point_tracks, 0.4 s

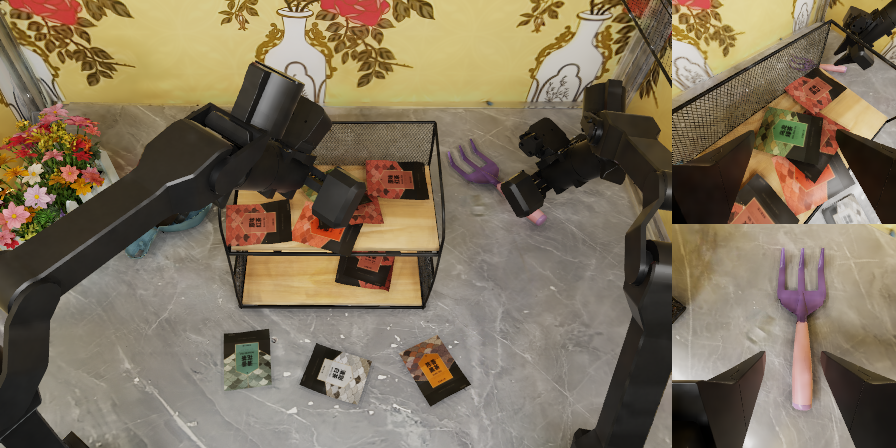R 320 -65 957, -33 19 93, 80 -47 38, 50. L -19 -66 740, 47 -2 88, 76 51 -40, 74. Camera 812, 1 -58 -82
0: (574.8, 166.3, 0.846)
1: (510.0, 195.4, 0.944)
2: (537.4, 177.0, 0.971)
10: (269.3, 167.4, 0.635)
11: (349.3, 191.1, 0.722)
12: (295.5, 157.1, 0.759)

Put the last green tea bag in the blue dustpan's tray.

0: (574.7, 166.3, 0.846)
1: (509.9, 195.4, 0.944)
2: (537.3, 177.0, 0.971)
10: (270.5, 169.6, 0.638)
11: (351.0, 193.7, 0.724)
12: (296.7, 158.4, 0.763)
